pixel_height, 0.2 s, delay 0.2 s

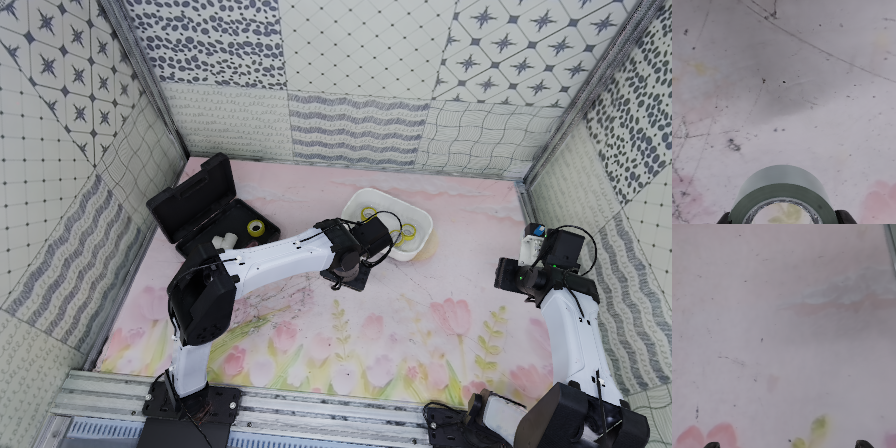R 414 736 377, 13 83 54, 97 0 -23, 55. L 38 783 394, 8 96 27, 93 3 -36, 46. Camera 886, 1 82 57, 100 -1 0

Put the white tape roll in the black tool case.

R513275150500500500501 L324262111501502497486
